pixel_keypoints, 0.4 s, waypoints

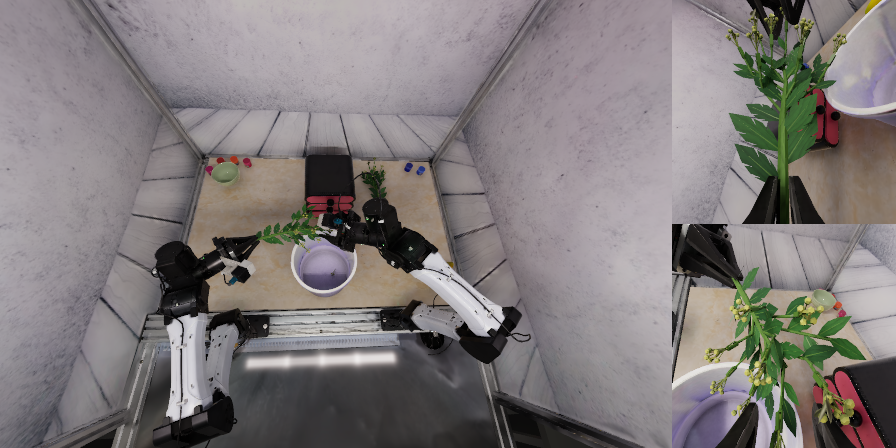R -31 12 631, -86 -10 50, 23 -95 20, 38. L -235 48 636, 76 -48 43, 14 78 61, 7. Camera 900, 6 -40 -91

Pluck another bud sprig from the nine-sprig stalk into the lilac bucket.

R528514500488513505491500495 L376560500419528496418522504
